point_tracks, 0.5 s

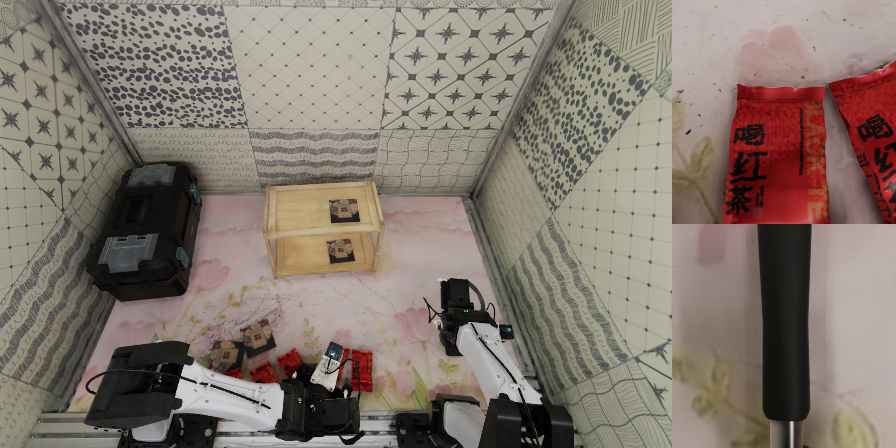R 316 286 840, 38 39 84, -3 91 -41, 12. L -16 357 778, 25 -4 97, 91 34 -22, 79. Camera 882, 2 -63 -78
0: (457.0, 330.9, 0.740)
1: (459.8, 329.9, 0.847)
2: (461.5, 343.3, 0.834)
10: (313.3, 404.6, 0.662)
11: (348.6, 385.1, 0.768)
12: (310.4, 366.6, 0.789)

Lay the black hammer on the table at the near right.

0: (458.7, 331.4, 0.733)
1: (462.9, 330.2, 0.839)
2: (464.0, 340.9, 0.829)
10: (310.3, 405.9, 0.658)
11: (346.5, 387.2, 0.763)
12: (308.3, 368.7, 0.786)
